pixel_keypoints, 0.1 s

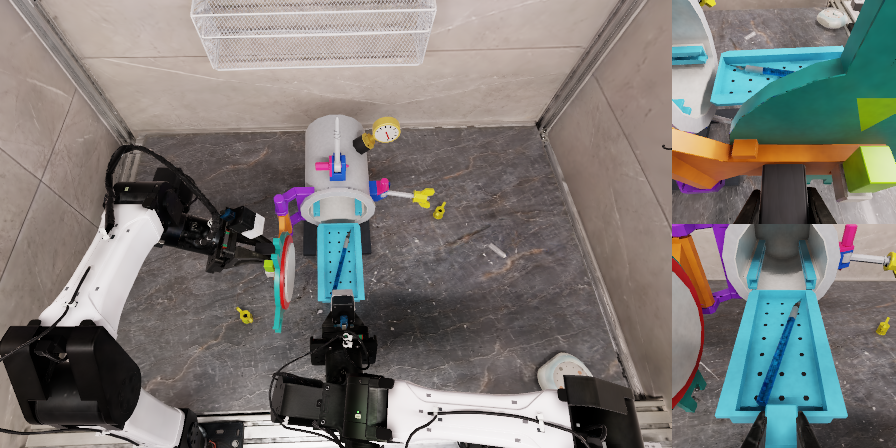R 10 143 655, -2 -67 74, 100 -2 1, 18. L -130 49 687, 86 27 44, -4 89 -46, 24. Camera 838, 0 -45 -89

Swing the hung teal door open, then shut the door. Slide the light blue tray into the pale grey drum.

R506717504497620503510619504 L361515500427554504430528496
